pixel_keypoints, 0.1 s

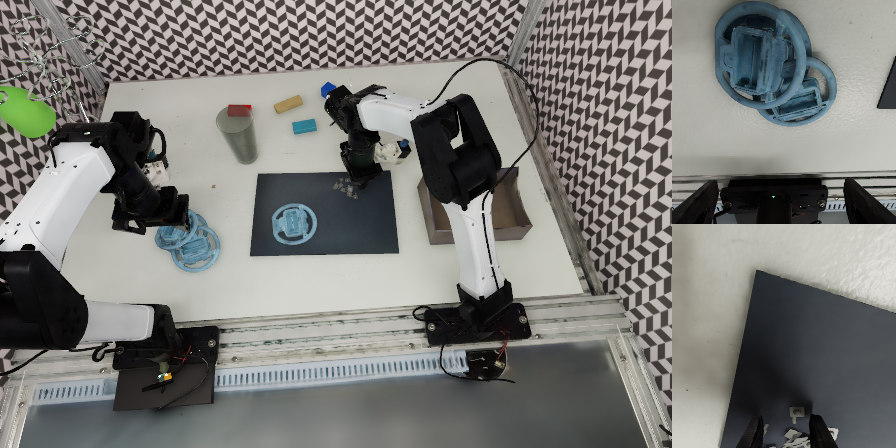R 54 -104 968, 1 46 89, 32 84 -44, 28. L -329 7 789, 3 50 86, 100 -6 -1, 83. Camera 836, -2 -46 -89

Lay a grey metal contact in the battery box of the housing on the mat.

R525391505521426505529453501 L297451484354499491298505489
